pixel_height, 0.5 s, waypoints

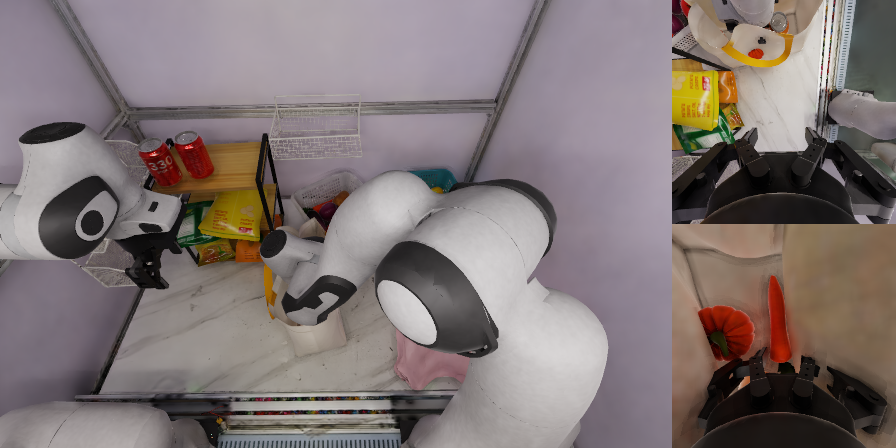R -58 831 412, 26 96 12, 96 -27 7, 48. L -362 541 333, 0 100 0, 0 0 -100, 76. Camera 881, -2 77 63, 100 2 0

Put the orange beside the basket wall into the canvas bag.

R318264217500500500501 L170267339
